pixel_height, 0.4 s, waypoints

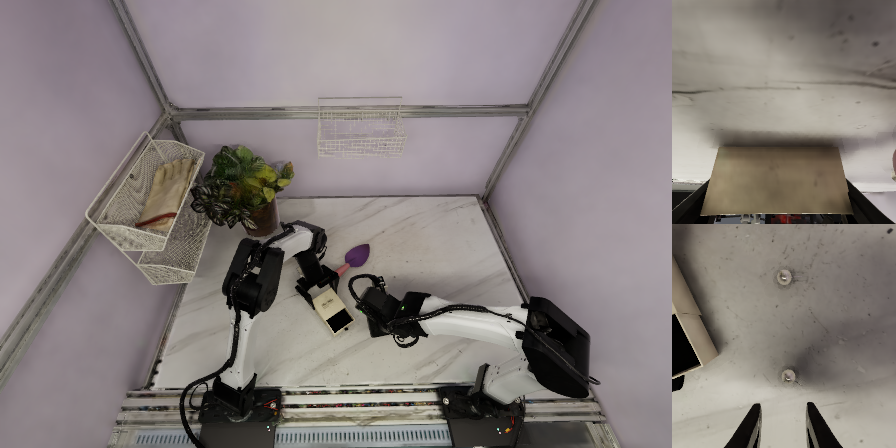R 125 824 316, -8 93 37, 98 1 21, 30. L -41 858 401, 30 86 -42, 81 1 59, 78. Camera 888, 0 77 63, 100 0 0

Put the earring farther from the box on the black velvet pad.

R381321056498501497501 L324298031500500500495
